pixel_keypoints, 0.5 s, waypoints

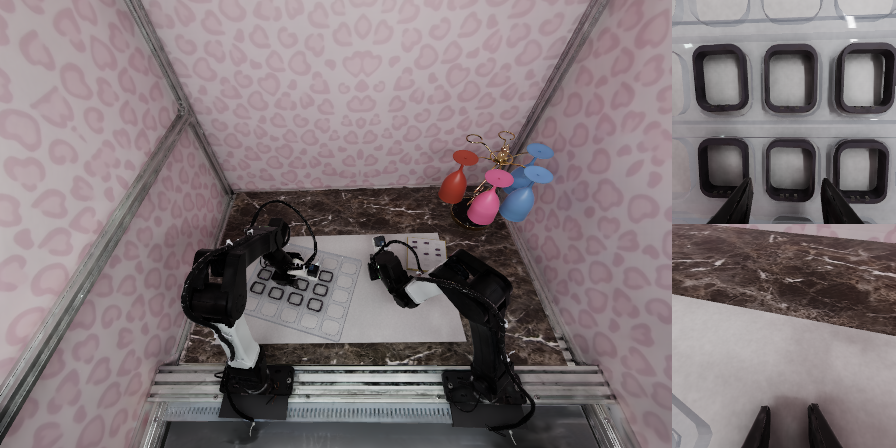R 142 115 994, -19 -37 91, 96 -24 10, 27. L -125 186 935, 37 62 69, -30 78 -55, 48. Camera 887, -5 -61 -79

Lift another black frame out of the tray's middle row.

R553583472531560473548552476 L445554500459597500467570500
